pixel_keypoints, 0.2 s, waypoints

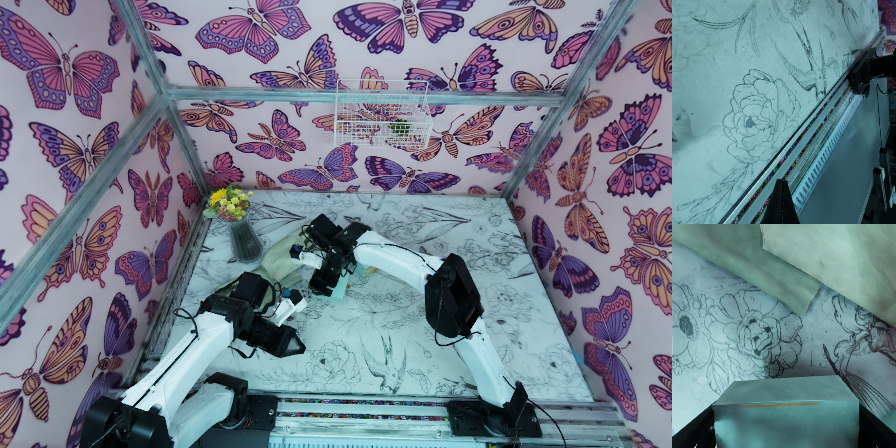R -41 157 892, -33 52 79, 31 -73 61, 93. L -83 297 732, 71 52 47, 60 -10 -79, 0. Camera 861, 1 -64 -77

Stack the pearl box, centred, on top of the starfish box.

R502535449482588456495544453 L424660500468688500463685500
